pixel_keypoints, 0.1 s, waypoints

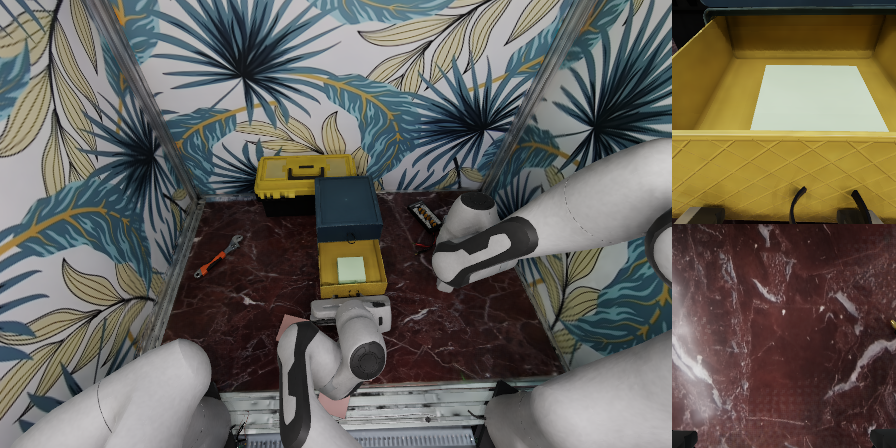R 304 126 869, 0 63 78, 27 -75 61, 78. L 31 203 827, -10 -17 98, 99 -5 9, 51. Camera 872, 1 -63 -78

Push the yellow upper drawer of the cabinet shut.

R617527500604587497606542503 L522606546531581539504582542
